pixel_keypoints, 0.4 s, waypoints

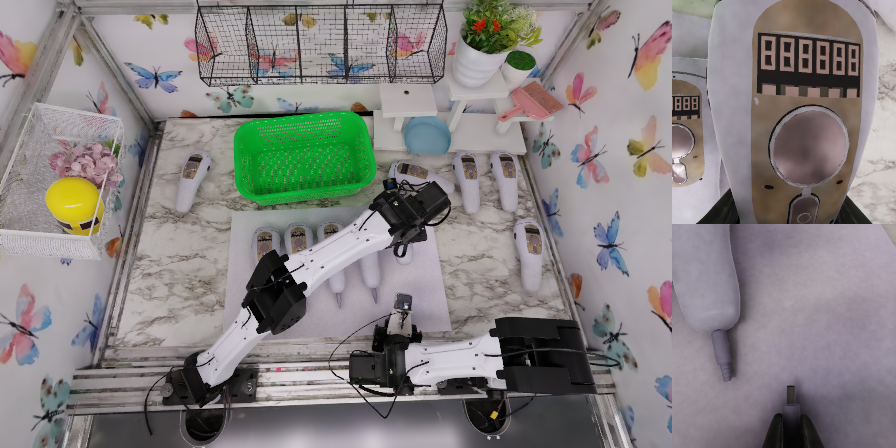R 139 228 861, 7 -35 93, 99 13 -3, 9. L 156 19 857, 18 10 98, 96 -22 -15, 53. Camera 894, 2 -44 -90

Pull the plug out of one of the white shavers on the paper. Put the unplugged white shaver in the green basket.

R564692495552640498569645496 L555463438567466447553471444
